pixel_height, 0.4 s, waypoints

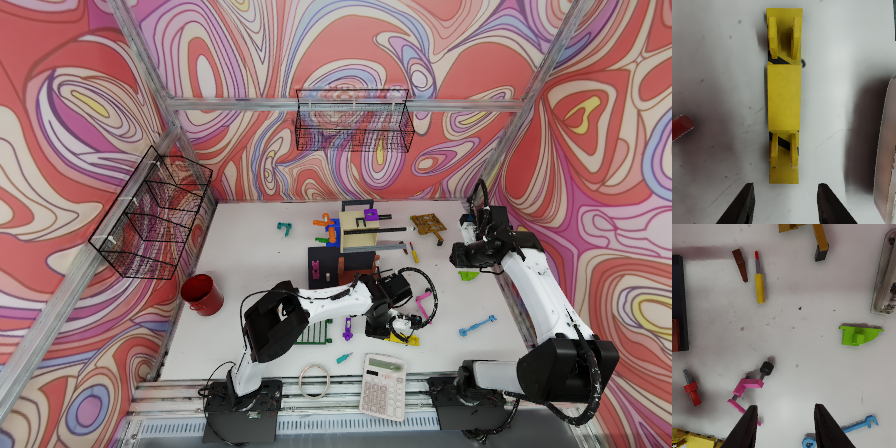R 369 690 441, -6 91 42, 100 5 2, 36. L 143 834 283, 25 97 -5, -18 -1 -98, 39. Camera 890, 1 77 64, 100 -1 0

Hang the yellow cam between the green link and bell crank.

R459259200500500500501 L383332033500500500501
